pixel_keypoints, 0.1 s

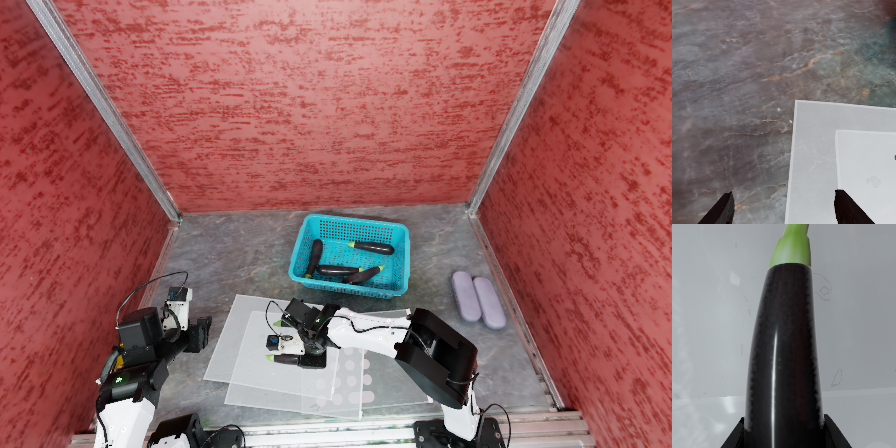R -81 358 812, -30 65 70, -2 -74 67, 37. L -346 239 753, 5 -16 99, 100 2 -4, 56. Camera 881, -1 -64 -77

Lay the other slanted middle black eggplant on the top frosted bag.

R481672497469703512469691482 L333683500375644500348642500
